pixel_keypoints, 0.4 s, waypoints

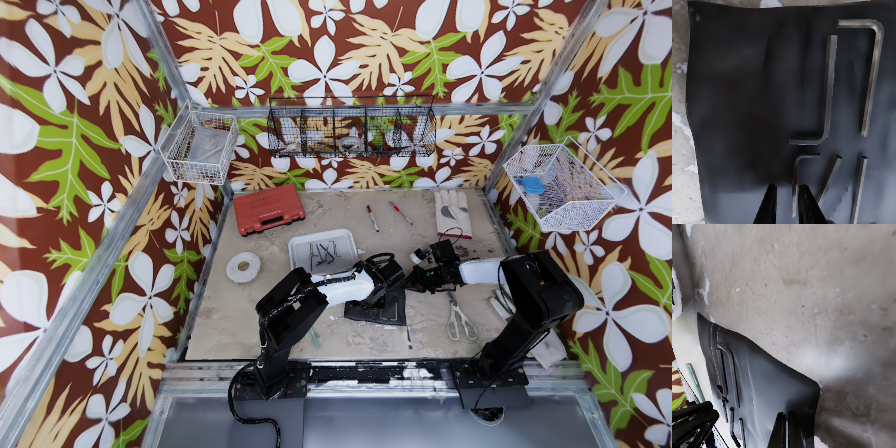R 231 210 938, -68 36 64, 72 48 50, 0. L 97 252 887, 3 44 90, 99 9 -8, 15. Camera 892, -2 -61 -79

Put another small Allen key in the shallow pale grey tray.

R599583511567596514571599512 L534606517537620514523618514
